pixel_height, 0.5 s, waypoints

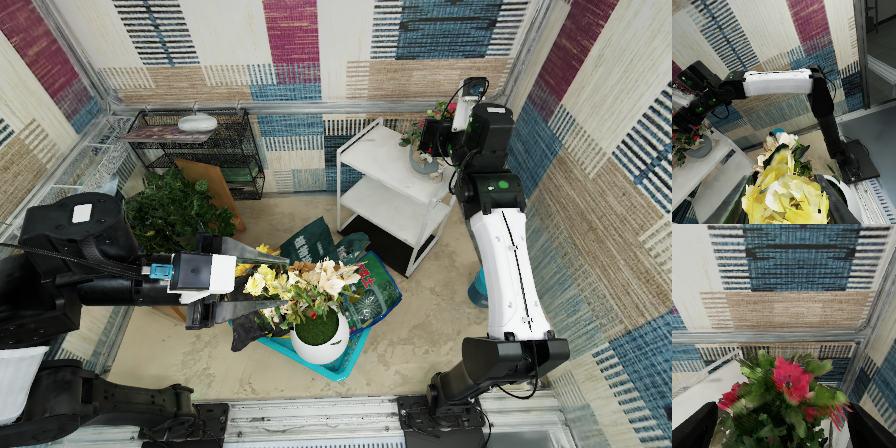R 240 382 578, 4 14 99, 100 0 -4, 92. L -74 330 176, 98 20 8, -1 41 -91, 45. Camera 893, -1 78 62, 100 1 0

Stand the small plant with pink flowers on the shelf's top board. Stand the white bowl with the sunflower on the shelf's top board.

R457141558521468489501 L278282562500500501455
